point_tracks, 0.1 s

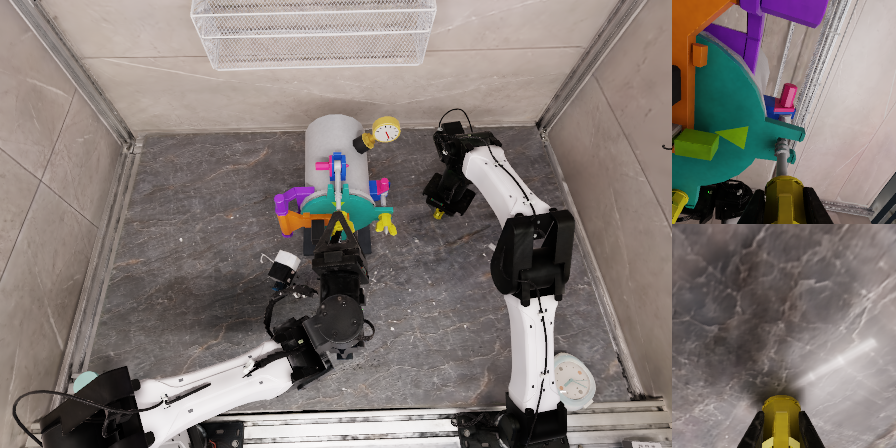R 254 -30 934, -1 47 88, 83 50 -26, 21. L 8 0 612, -2 -90 44, -26 -42 -87, 21. Camera 838, 0 -45 -89
0: (453.7, 184.1, 0.828)
1: (432.5, 207.6, 0.939)
2: (447.4, 215.8, 0.929)
10: (342.6, 297.8, 0.560)
11: (337.6, 218.7, 0.595)
12: (344.0, 229.3, 0.630)

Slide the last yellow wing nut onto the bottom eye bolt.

0: (453.7, 184.1, 0.828)
1: (434.5, 208.7, 0.938)
2: (445.5, 214.7, 0.930)
10: (342.6, 296.3, 0.563)
11: (338.6, 219.3, 0.602)
12: (343.2, 227.1, 0.629)
